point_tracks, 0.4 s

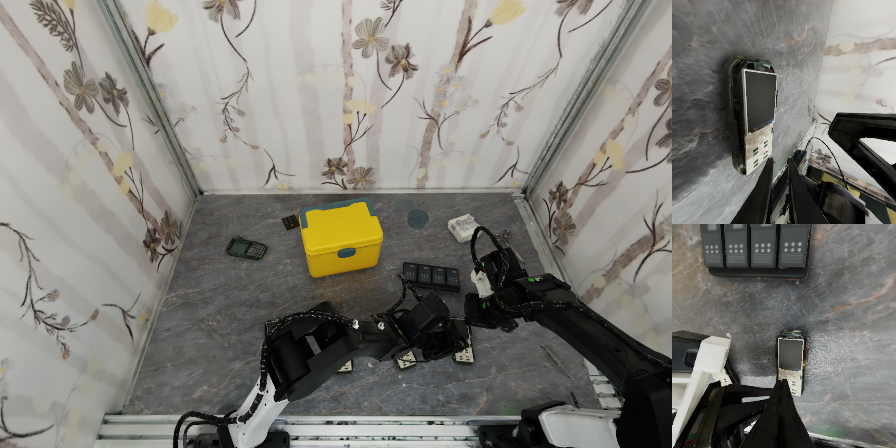R 323 227 849, -17 44 88, 98 18 10, 1. L 303 292 848, 84 32 44, 54 -55 -64, 14. Camera 904, -2 -63 -78
0: (499.1, 306.7, 0.743)
1: (466.1, 317.6, 0.848)
2: (474.3, 318.9, 0.850)
10: (425.7, 336.3, 0.795)
11: (467.6, 343.0, 0.837)
12: (456.7, 347.7, 0.859)

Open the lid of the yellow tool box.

0: (499.1, 301.6, 0.739)
1: (463.9, 313.0, 0.842)
2: (471.6, 314.6, 0.845)
10: (416.3, 330.9, 0.769)
11: (464.3, 329.3, 0.815)
12: (428.6, 340.4, 0.873)
